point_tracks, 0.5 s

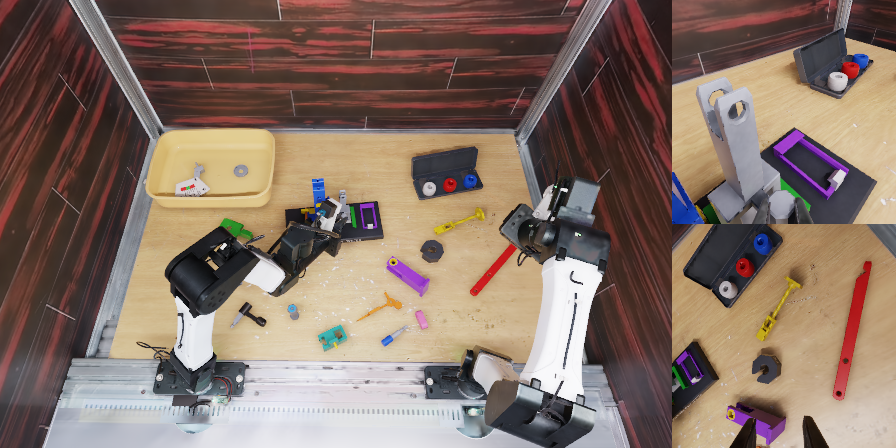R 359 10 819, 1 -9 100, 78 62 5, 26. L 14 -12 1029, 61 -55 57, 78 54 -32, 14. Camera 981, -1 -49 -87
0: (542.0, 236.1, 0.700)
1: (503.7, 221.7, 0.818)
2: (520.9, 235.9, 0.821)
10: (311.4, 246.7, 0.961)
11: (346.7, 222.8, 1.024)
12: (336.4, 215.8, 1.035)

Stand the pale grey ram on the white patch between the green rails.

0: (542.0, 236.1, 0.700)
1: (503.8, 221.8, 0.818)
2: (520.8, 235.8, 0.821)
10: (311.2, 247.2, 0.962)
11: (345.4, 220.4, 1.021)
12: (339.3, 216.1, 1.027)
